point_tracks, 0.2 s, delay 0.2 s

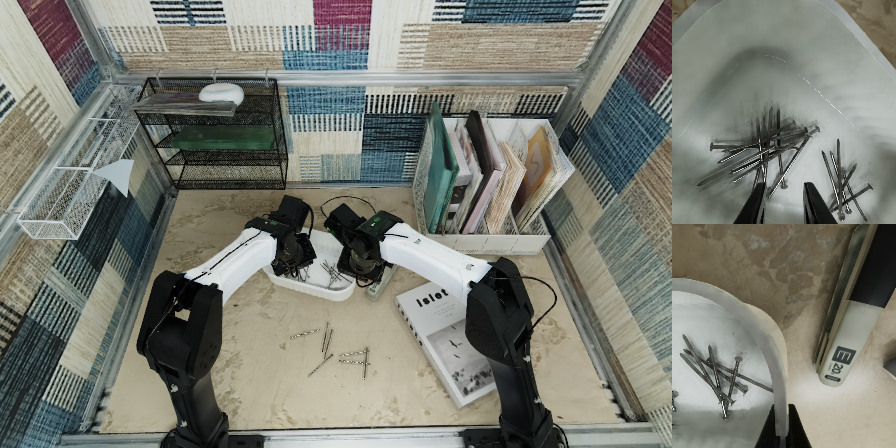R 54 118 912, -4 39 92, 94 33 -10, 5. L -89 96 933, 14 30 94, 90 -43 0, 26. Camera 886, 0 -62 -78
0: (363.9, 257.3, 0.801)
1: (353.6, 270.8, 0.913)
2: (363.1, 274.3, 0.910)
10: (287.4, 251.1, 0.820)
11: (308.4, 258.6, 0.933)
12: (291.7, 266.5, 0.933)

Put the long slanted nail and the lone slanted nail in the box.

0: (363.9, 257.2, 0.801)
1: (354.4, 271.0, 0.913)
2: (362.1, 273.9, 0.911)
10: (302.7, 284.2, 0.693)
11: (324.5, 285.3, 0.808)
12: (303.4, 290.0, 0.811)
